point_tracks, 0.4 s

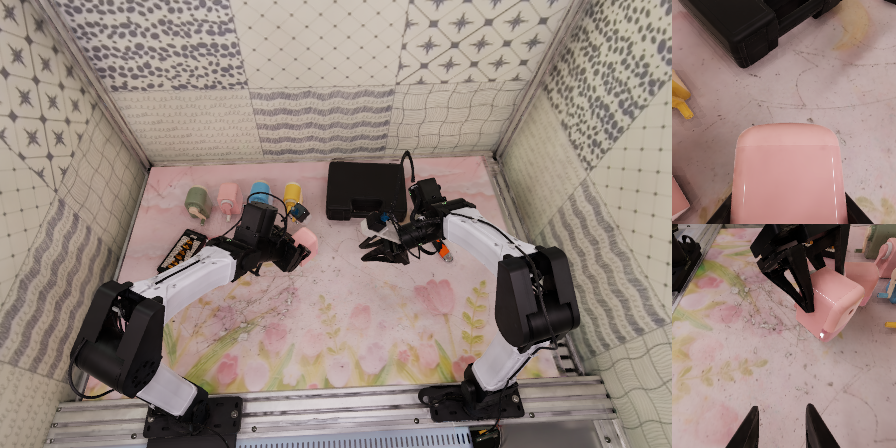R 70 65 851, -85 36 38, -9 -82 56, 30. L -93 57 905, 48 1 88, 72 56 -41, 54. Camera 906, 0 -55 -84
0: (414.2, 234.1, 0.805)
1: (367.5, 261.2, 0.837)
2: (364.6, 242.8, 0.865)
10: (267.0, 249.0, 0.800)
11: (308.7, 255.7, 0.890)
12: (288.4, 238.2, 0.921)

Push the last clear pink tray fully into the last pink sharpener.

0: (414.0, 234.1, 0.805)
1: (367.4, 261.2, 0.838)
2: (364.6, 242.8, 0.866)
10: (274.2, 246.9, 0.830)
11: (302.8, 238.3, 0.939)
12: (282.8, 232.2, 0.949)
